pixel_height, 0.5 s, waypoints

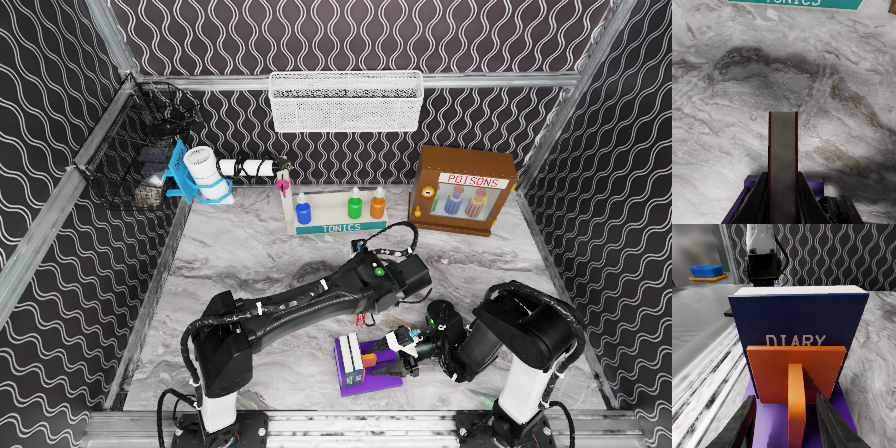R 81 822 256, -96 18 -21, -21 2 98, 45. L 51 717 370, -10 87 49, 98 1 17, 20. Camera 888, -1 78 62, 100 1 0

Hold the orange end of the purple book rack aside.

R373358068502503500499 L361294171500500500488
